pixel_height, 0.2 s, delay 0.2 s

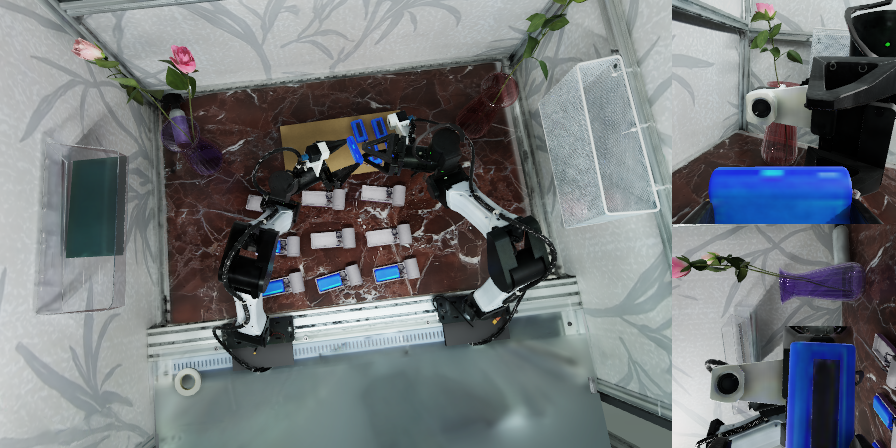R 74 873 317, -99 7 13, 6 100 -5, 61. L 31 896 322, 89 -15 43, 41 -11 -90, 68. Camera 1103, 0 99 16, 100 0 0

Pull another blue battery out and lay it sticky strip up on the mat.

R360153211496500498494 L349154206500500500487
